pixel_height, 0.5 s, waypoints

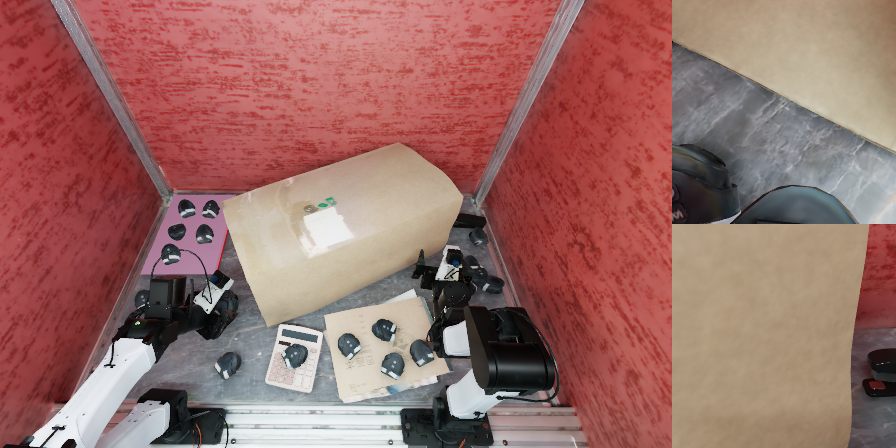R 289 736 497, 13 5 99, 99 2 -13, 91. L -275 783 364, 39 74 55, 81 0 -59, 55. Camera 878, 1 77 64, 100 -1 0

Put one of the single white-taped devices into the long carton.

L218276149514556480460
